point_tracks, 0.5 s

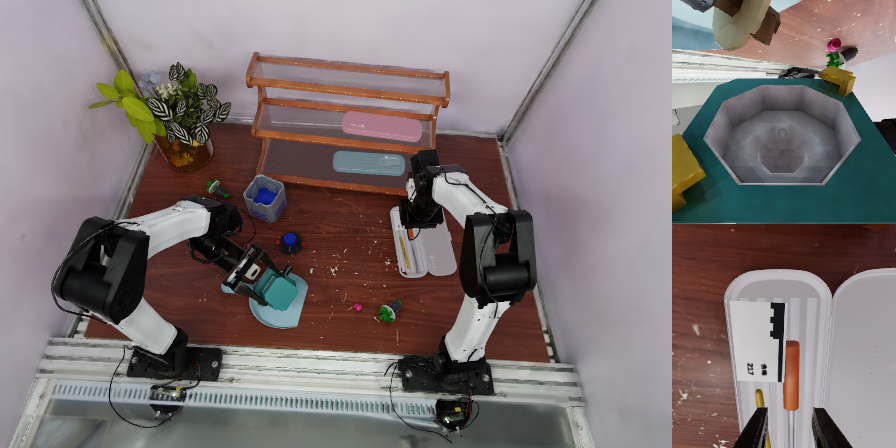R 203 1 967, -3 37 93, 100 -3 5, 27. L -139 135 790, 80 59 9, 57 -80 20, 58. Camera 883, 2 -51 -86
0: (424.9, 205.3, 0.856)
1: (404.3, 224.6, 0.966)
2: (421.9, 224.1, 0.968)
10: (225.4, 254.0, 0.779)
11: (282.3, 271.6, 0.798)
12: (260.4, 301.7, 0.782)

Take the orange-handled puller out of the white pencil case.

0: (425.4, 205.8, 0.855)
1: (405.0, 225.5, 0.965)
2: (422.4, 225.1, 0.967)
10: (225.6, 254.3, 0.780)
11: (275.1, 282.7, 0.796)
12: (264.0, 296.4, 0.785)
